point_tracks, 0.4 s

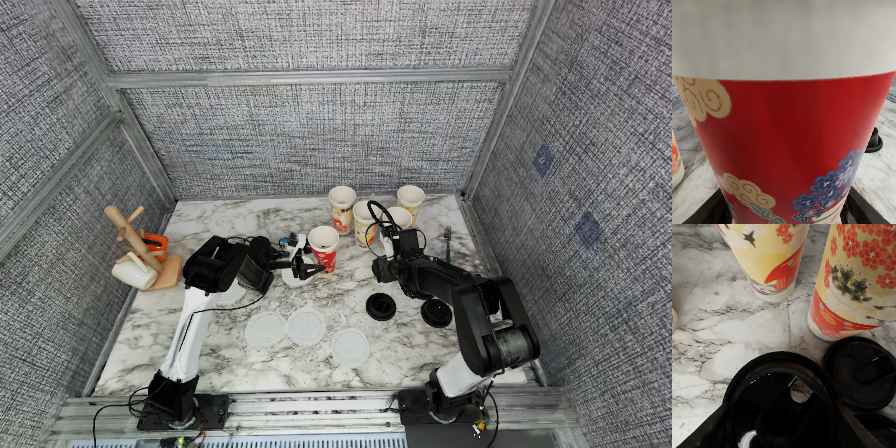R 155 124 948, -16 7 98, 96 -22 18, 70. L -44 103 983, 100 -6 -1, 4 76 -65, 70. Camera 874, -2 -66 -75
0: (402.9, 268.2, 0.830)
1: (373.9, 269.2, 0.940)
2: (401.7, 261.8, 0.956)
10: (283.2, 259.8, 0.984)
11: (322.0, 269.8, 0.953)
12: (321.7, 245.7, 1.012)

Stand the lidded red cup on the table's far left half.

0: (391.0, 248.1, 0.750)
1: (358.9, 256.8, 0.852)
2: (385.8, 245.1, 0.877)
10: (283.2, 259.8, 0.984)
11: (322.1, 269.6, 0.954)
12: (321.6, 245.8, 1.012)
